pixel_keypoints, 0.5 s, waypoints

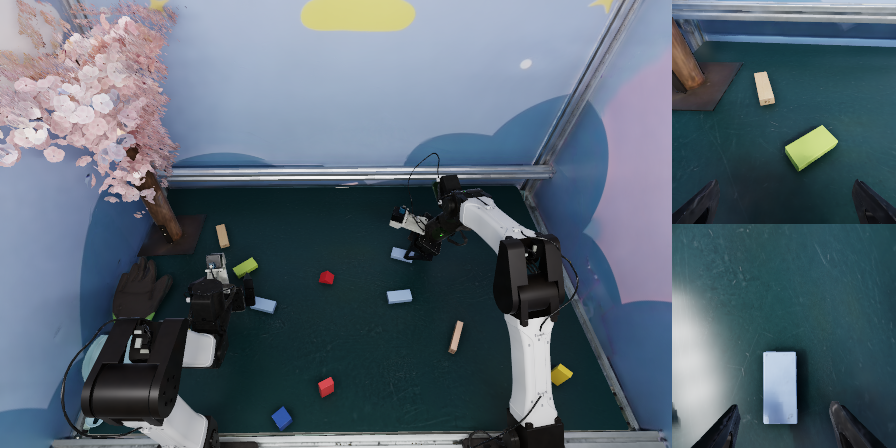R 201 62 1022, -48 44 76, 32 -72 62, 63. L -269 136 934, -10 -44 89, 99 -7 8, 96. Camera 876, 0 -63 -77

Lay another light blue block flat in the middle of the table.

R599514522567558523572526517 L384629500
